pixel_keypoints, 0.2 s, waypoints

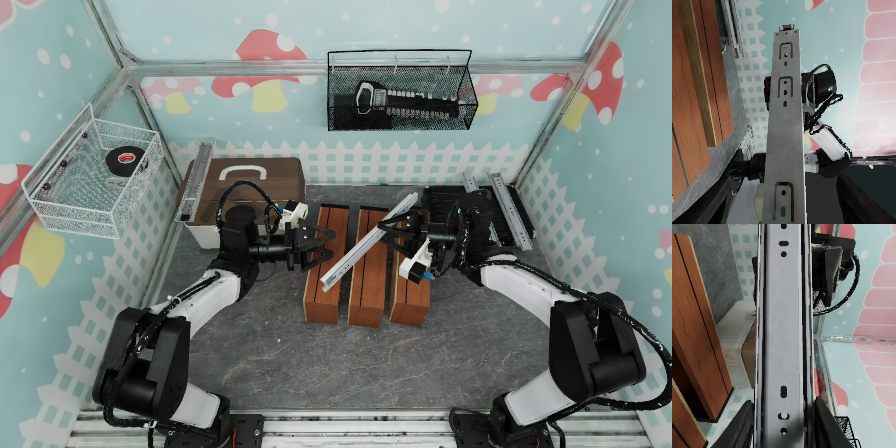R 106 16 777, -98 -8 18, -9 -65 -76, 40. L -17 45 752, 99 -5 10, 5 -56 -83, 72. Camera 873, 1 -63 -78

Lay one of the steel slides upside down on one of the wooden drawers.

R599512501543513465543505503 L441534507497507493498544498
